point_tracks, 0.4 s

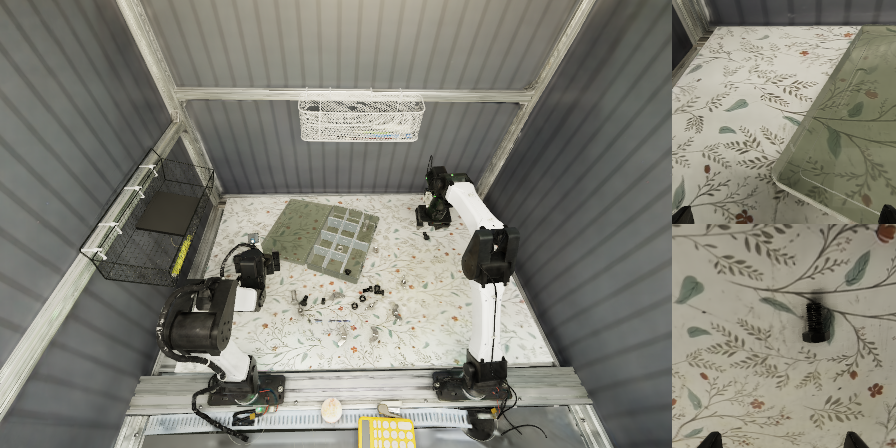R 327 11 984, -1 52 85, 100 4 -2, 61. L -268 101 947, -20 -42 88, 98 -8 19, 94. Camera 877, 0 -64 -77
0: (437.9, 207.8, 0.882)
1: (415.7, 226.5, 0.985)
2: (438.3, 227.5, 0.984)
10: (256.6, 273.5, 0.841)
11: (275.2, 251.6, 0.957)
12: (241.1, 255.0, 0.936)

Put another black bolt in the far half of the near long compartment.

0: (443.4, 209.3, 0.918)
1: (421.0, 228.0, 1.018)
2: (442.6, 227.4, 1.022)
